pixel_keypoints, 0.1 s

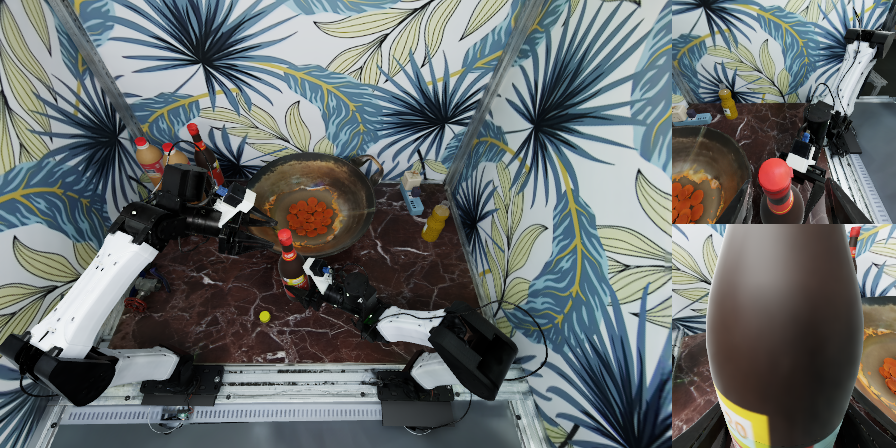R -102 138 780, -89 -33 31, 45 -70 56, 67. L -139 20 618, 95 21 24, -2 79 -61, 51. Camera 902, 4 -59 -81

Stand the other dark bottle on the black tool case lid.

R502605493455587501464566471 L370509549425549513431487529
